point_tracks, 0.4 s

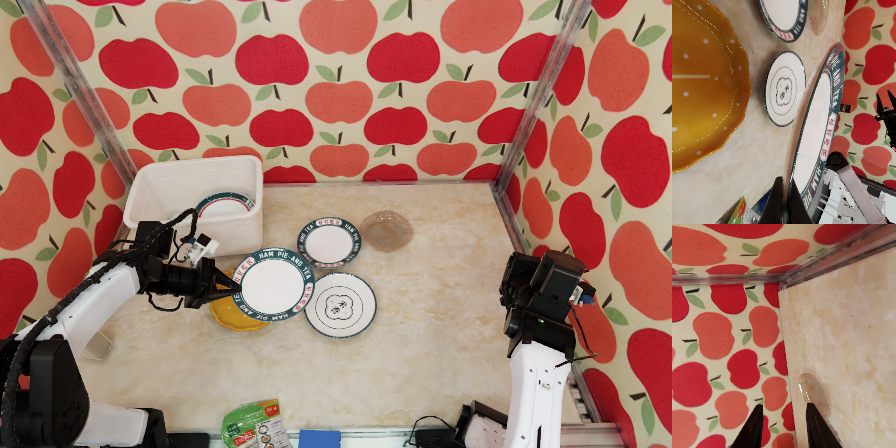R 361 79 763, 21 -36 91, -10 92 39, 32. L -213 136 803, 81 22 54, 55 -58 -60, 5. Camera 858, -1 -64 -76
0: (530.8, 295.3, 0.654)
1: (519.6, 251.8, 0.753)
2: (512.2, 274.6, 0.773)
10: (175.8, 280.2, 0.739)
11: (237.3, 285.6, 0.796)
12: (232.7, 291.1, 0.811)

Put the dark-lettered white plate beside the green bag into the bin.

0: (530.8, 295.1, 0.654)
1: (519.6, 251.6, 0.753)
2: (512.2, 274.6, 0.773)
10: (160.8, 259.1, 0.738)
11: (224.2, 263.1, 0.791)
12: (221.4, 268.3, 0.804)
